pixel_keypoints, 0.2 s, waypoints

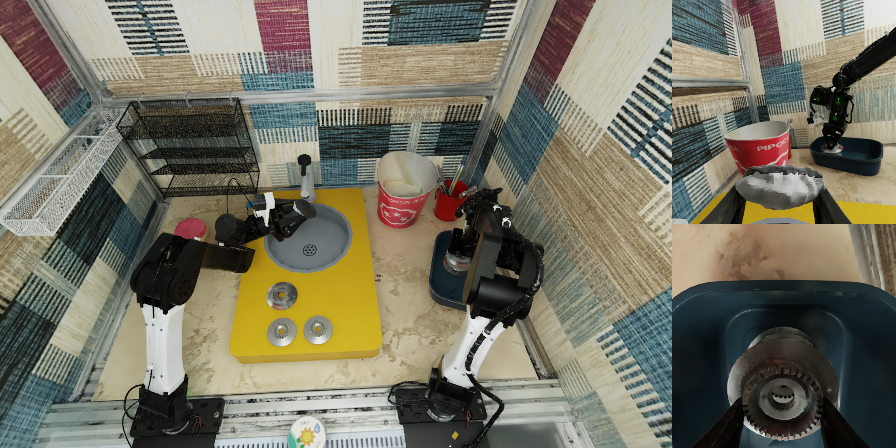R 373 88 936, 10 45 89, 95 23 -22, 53. L -91 -37 839, 93 -36 -7, 29 82 -49, 45. Camera 853, -2 -64 -77

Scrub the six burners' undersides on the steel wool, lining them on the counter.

R643491426618516433637522441 L425504500469492502463467498
